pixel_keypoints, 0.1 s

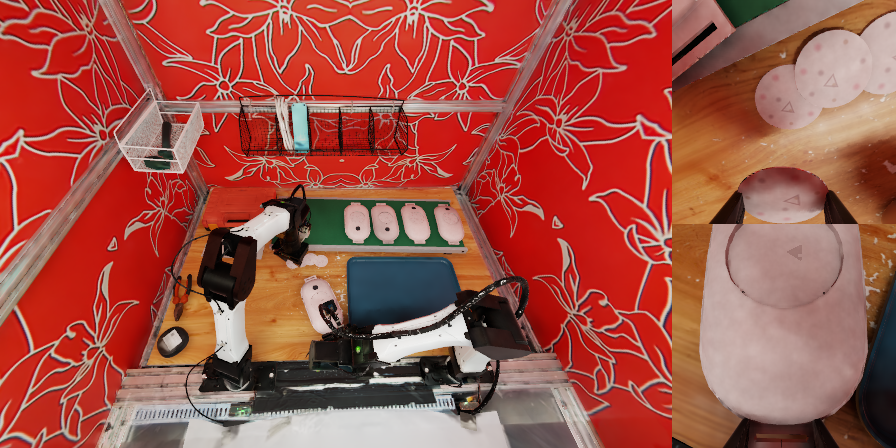R -5 314 773, -27 9 96, 91 -31 28, 37. L -146 125 918, -3 64 76, 91 33 -25, 49. Camera 856, 2 -63 -78

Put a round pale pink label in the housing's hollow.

R511687500491669502505659498 L454527427467564440449558429
